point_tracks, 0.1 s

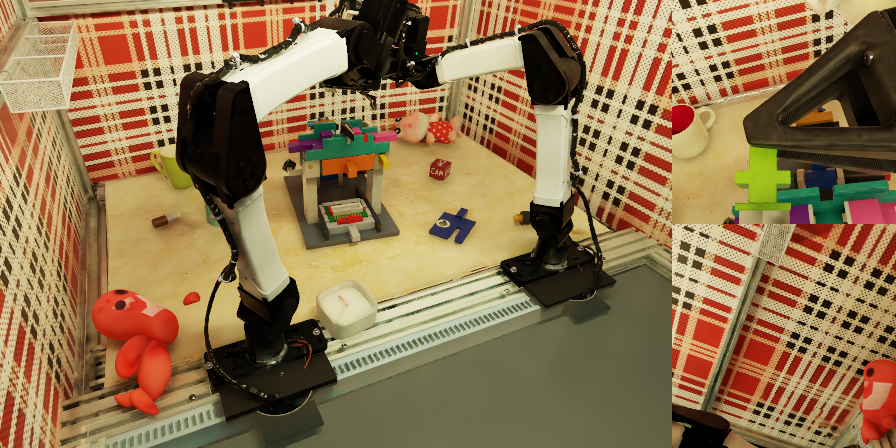R -11 -312 925, -89 23 -39, -20 56 80, 19. L 8 -283 865, -24 -21 95, 97 2 25, 41. Camera 640, 0 -82 -58
0: (381.2, 63.3, 0.972)
1: (332.2, 60.6, 0.910)
2: (328.4, 76.9, 0.941)
10: (358.8, 65.5, 0.751)
11: (356.1, 74.8, 0.872)
12: (324.6, 71.5, 0.857)

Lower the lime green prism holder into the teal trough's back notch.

0: (381.6, 67.1, 1.009)
1: (333.6, 69.4, 0.955)
2: (332.4, 78.1, 0.970)
10: (354.0, 65.4, 0.756)
11: (353.2, 80.3, 0.879)
12: (321.3, 77.6, 0.865)
